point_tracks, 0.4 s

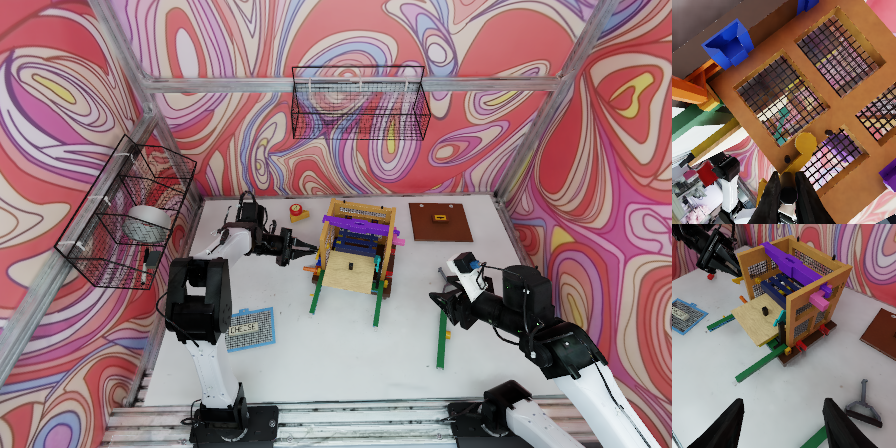R 237 143 715, -55 -18 81, 77 -49 41, 57. L -69 72 909, 91 15 38, 16 -99 1, 10. Camera 905, -1 -63 -77
0: (494.9, 310.4, 0.617)
1: (431.9, 299.0, 0.699)
2: (453.9, 279.0, 0.731)
10: (269.2, 244.1, 0.864)
11: (312.3, 244.4, 0.909)
12: (310.5, 255.0, 0.909)

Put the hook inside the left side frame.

0: (494.9, 310.4, 0.617)
1: (432.0, 298.9, 0.699)
2: (453.8, 279.0, 0.730)
10: (269.1, 247.9, 0.863)
11: (312.0, 247.2, 0.910)
12: (311.0, 254.1, 0.912)
